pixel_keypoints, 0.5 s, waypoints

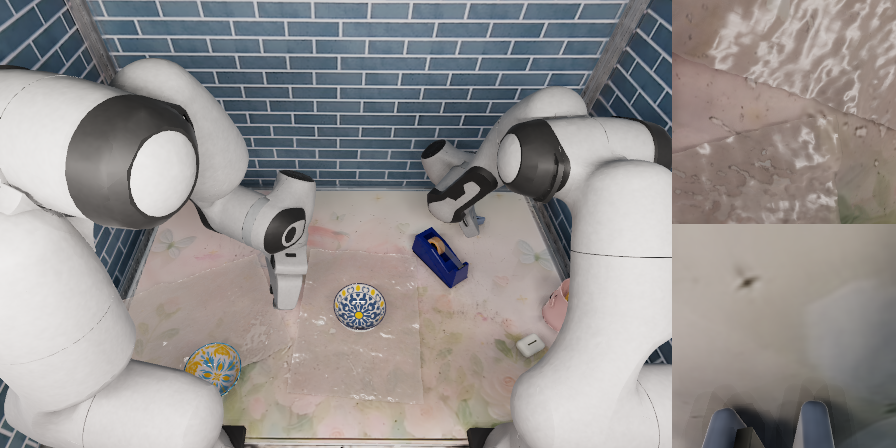R 395 -12 1125, 55 61 56, 10 -72 69, 30. L -133 158 864, -21 88 42, 27 46 -84, 37. Camera 863, 0 -66 -76

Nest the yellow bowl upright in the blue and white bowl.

R621453501638507494634480509 L422554474408638466408609476
